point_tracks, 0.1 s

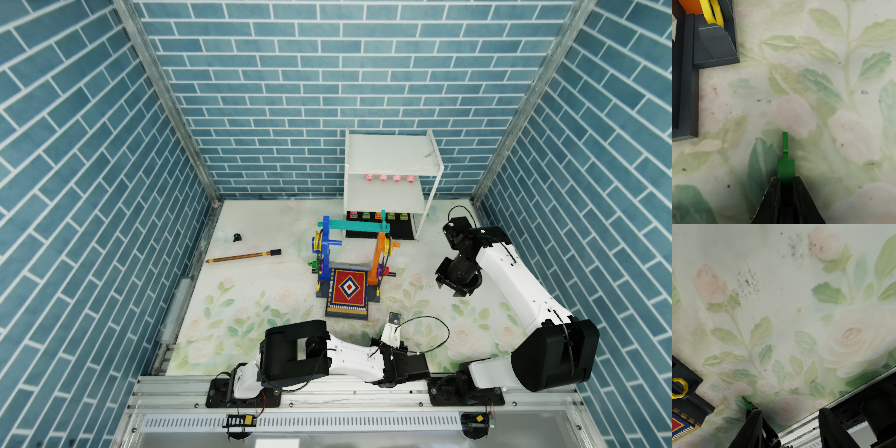R 324 188 797, 1 63 77, 77 49 -41, 40. L 158 350 848, 18 -9 98, 97 19 -16, 11. Camera 892, 0 -63 -78
0: (463.0, 268.1, 0.704)
1: (438.8, 283.2, 0.809)
2: (458.3, 295.4, 0.784)
10: (387.7, 360.3, 0.731)
11: (392.5, 339.3, 0.846)
12: (382.5, 336.7, 0.851)

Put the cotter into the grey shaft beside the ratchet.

0: (463.0, 268.0, 0.704)
1: (438.8, 283.2, 0.809)
2: (458.4, 295.5, 0.784)
10: (389.8, 357.0, 0.703)
11: (392.5, 335.7, 0.820)
12: (385.8, 333.9, 0.823)
